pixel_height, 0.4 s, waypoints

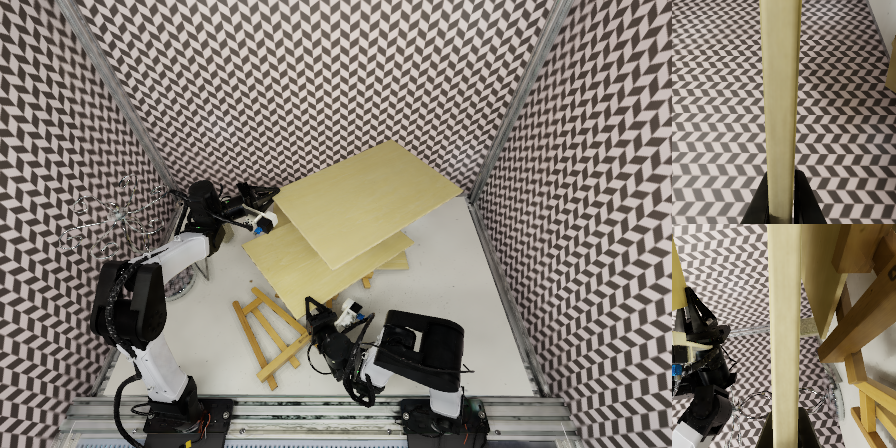R -78 748 348, -46 5 88, -9 99 -11, 8. L -171 592 593, 87 1 50, 0 100 -1, 9. Camera 881, -1 78 63, 100 1 0

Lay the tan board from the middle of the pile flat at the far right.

R308300145503499505492 L276193289500500500491
